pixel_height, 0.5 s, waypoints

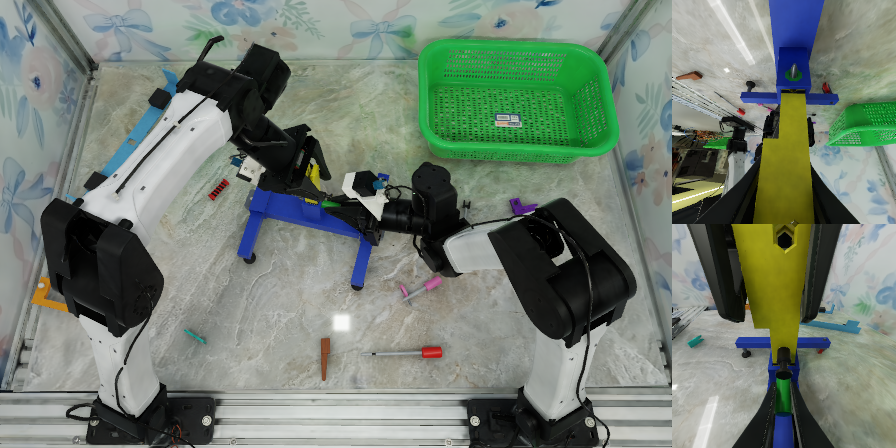R -11 743 350, -95 21 25, 25 -2 97, 15. L -33 659 347, 61 78 -16, 27 -1 96, 37. Camera 844, -1 92 39, 100 1 0

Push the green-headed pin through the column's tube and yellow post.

R331205108474499504498 L320186183499500500499
